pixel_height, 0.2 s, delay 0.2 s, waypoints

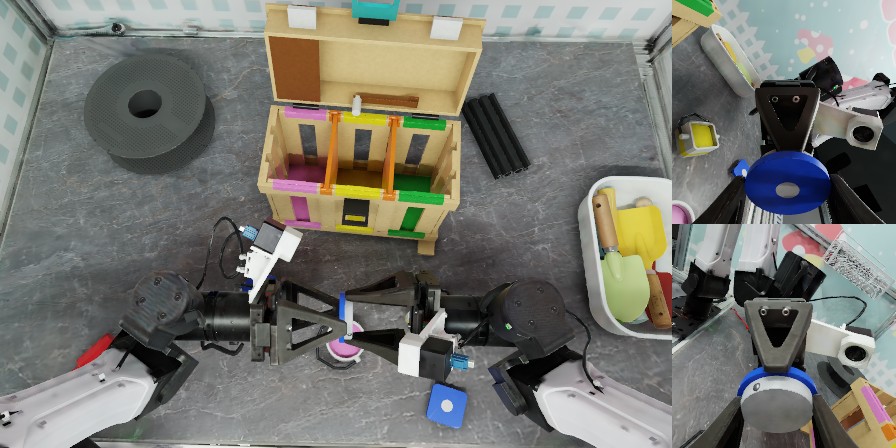R 20 550 78, -100 1 3, 2 -50 86, 49. L -6 551 77, 100 1 -2, 0 -87 -50, 57. Camera 729, -1 94 33, 100 1 0

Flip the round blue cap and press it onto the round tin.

R356318179500500501497 L334320177500499499493
